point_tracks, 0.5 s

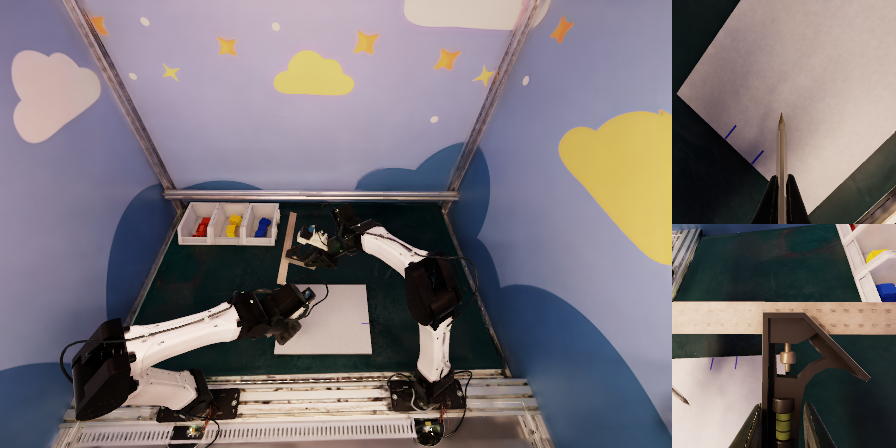R -85 112 887, -80 42 42, 2 -69 72, 27. L -134 283 814, 17 34 93, 65 66 -36, 7. Camera 891, 3 -67 -74
0: (340.0, 244.8, 0.836)
1: (308.4, 265.7, 0.869)
2: (309.7, 254.0, 0.904)
10: (274.2, 321.2, 0.703)
11: (292.4, 325.7, 0.809)
12: (286.8, 318.3, 0.819)

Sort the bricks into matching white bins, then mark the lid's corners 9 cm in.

0: (349.2, 240.6, 0.766)
1: (306.2, 248.9, 0.774)
2: (306.6, 243.2, 0.787)
10: (303.2, 323.3, 0.727)
11: (315.4, 312.7, 0.845)
12: (309.3, 310.0, 0.847)
